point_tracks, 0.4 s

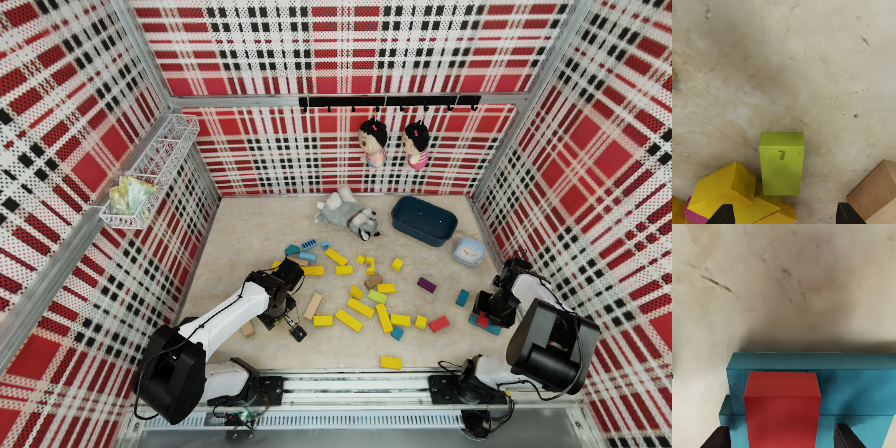R 465 294 859, 0 63 77, 88 37 -31, 51. L -182 275 838, -14 51 85, -69 56 -46, 51. Camera 888, -1 -63 -78
0: (502.0, 302.0, 0.766)
1: (472.4, 312.4, 0.870)
2: (496.0, 323.2, 0.848)
10: (274.7, 303.6, 0.736)
11: (267.1, 322.3, 0.822)
12: (285.5, 305.7, 0.855)

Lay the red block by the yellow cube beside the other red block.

0: (500.9, 294.2, 0.709)
1: (465.8, 311.0, 0.804)
2: (499.1, 314.6, 0.796)
10: (274.8, 303.5, 0.736)
11: (267.2, 322.2, 0.822)
12: (285.5, 305.7, 0.854)
